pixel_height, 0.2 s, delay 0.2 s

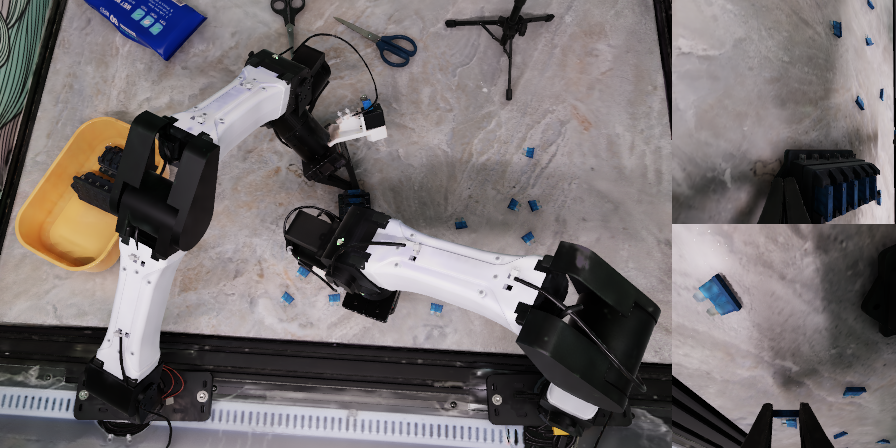R 49 807 155, 18 98 1, 36 -8 93, 17. L 1 826 335, 59 69 -41, 13 -58 -80, 0. Camera 845, -3 95 31, 100 3 0

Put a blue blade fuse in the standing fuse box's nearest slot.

R378276083532528525485 L345188000502501508500
